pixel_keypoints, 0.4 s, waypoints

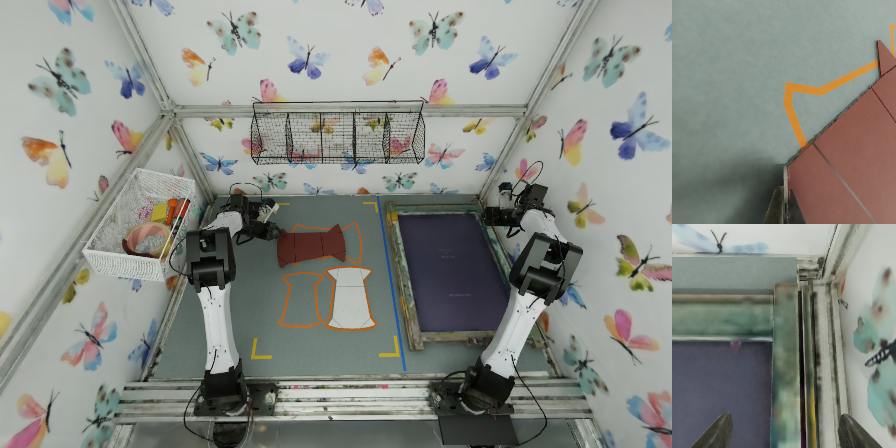R 575 -29 1034, -2 -5 100, 100 -1 2, 67. L -212 34 1058, 65 17 74, 73 13 -67, 2. Camera 870, 0 -63 -78

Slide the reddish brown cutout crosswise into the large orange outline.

R676489500645488500666488500 L430500524456512520454511513
